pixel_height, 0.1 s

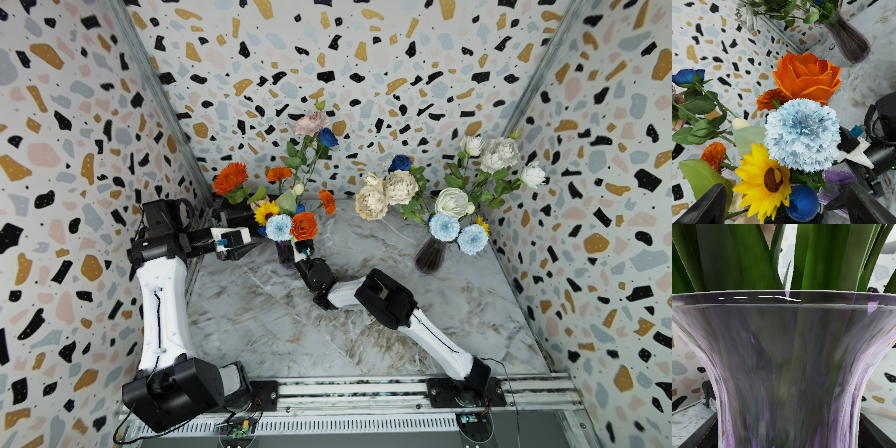R -153 733 558, -54 -33 77, 82 0 57, 75. L -198 520 421, 80 26 54, 21 72 -66, 71. Camera 881, 1 76 64, 100 -1 0

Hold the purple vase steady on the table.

R288237147500500500495 L252229363499501498499
